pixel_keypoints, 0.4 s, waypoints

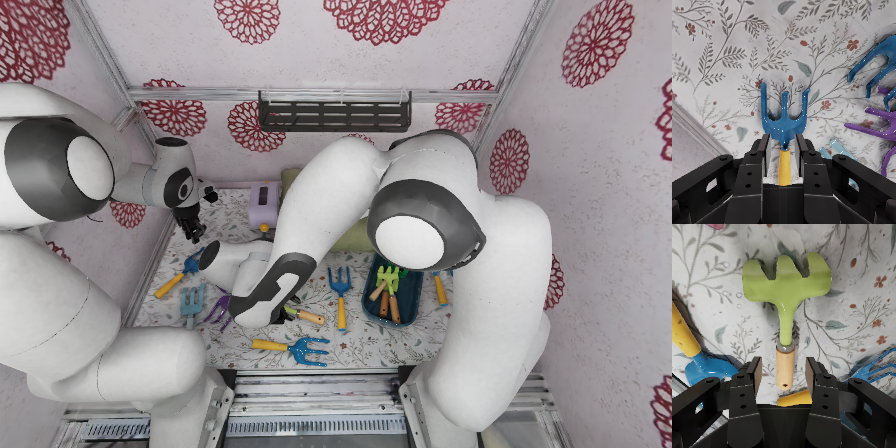R -125 245 830, 42 55 72, 29 -83 47, 40. L -456 39 913, -18 73 66, 82 48 -31, 23. Camera 868, 1 -63 -78

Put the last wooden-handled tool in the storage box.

R440608530459647525468613529 L351475500361522502354515499
